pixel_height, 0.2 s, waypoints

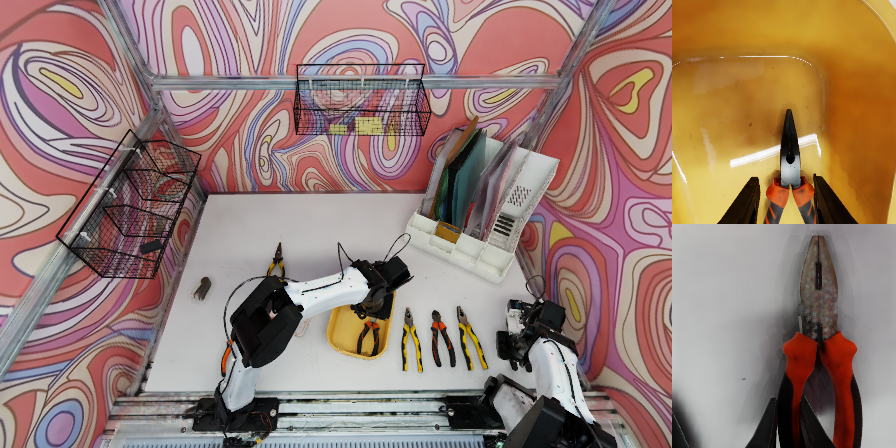R 460 866 268, 18 95 25, 97 -13 -18, 15. L 99 835 366, 14 97 18, 96 -8 -28, 36. Camera 885, -1 78 63, 100 1 0

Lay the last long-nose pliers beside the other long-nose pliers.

R505346013505495505485 L373314020499499503499
